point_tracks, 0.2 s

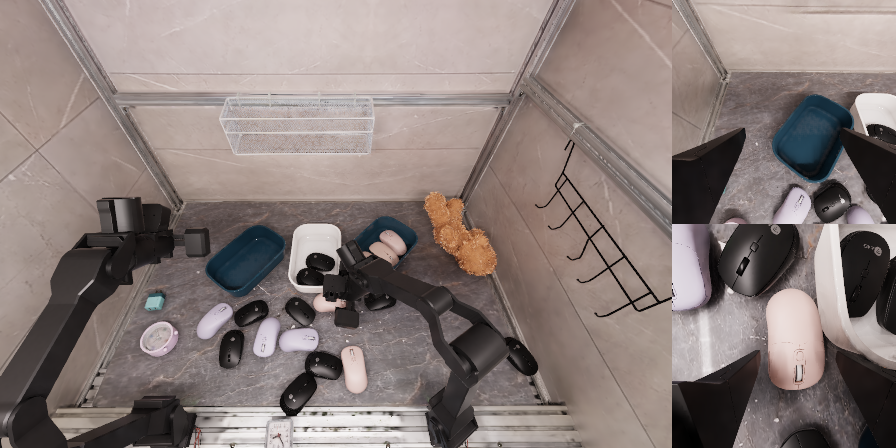R 9 221 810, -38 47 79, 9 -84 54, 69. L -366 30 655, 0 -15 99, 100 -1 0, 86. Camera 803, 0 -65 -76
0: (357.1, 287.1, 0.715)
1: (337.6, 314.1, 0.786)
2: (340.2, 284.4, 0.834)
10: (148.5, 248.6, 0.537)
11: (204.7, 236.3, 0.655)
12: (160.3, 236.6, 0.655)

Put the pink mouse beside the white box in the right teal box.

0: (356.8, 288.0, 0.719)
1: (337.6, 314.9, 0.790)
2: (340.1, 285.2, 0.838)
10: (148.4, 248.7, 0.537)
11: (204.7, 236.4, 0.655)
12: (160.4, 236.6, 0.656)
